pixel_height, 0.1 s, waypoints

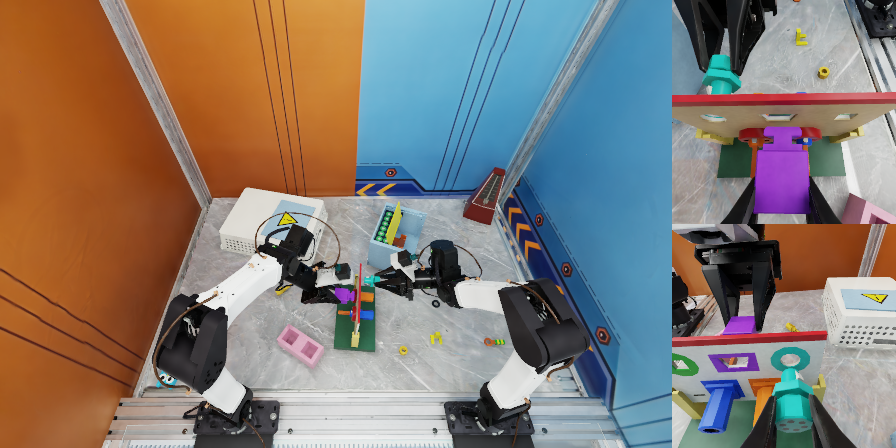R 118 759 433, -97 21 8, 9 2 100, 26. L -2 754 386, 71 71 -6, -9 0 -100, 34. Camera 900, 0 77 64, 100 0 0

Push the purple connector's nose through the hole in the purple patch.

R379280141500500500474 L339294144501497501466
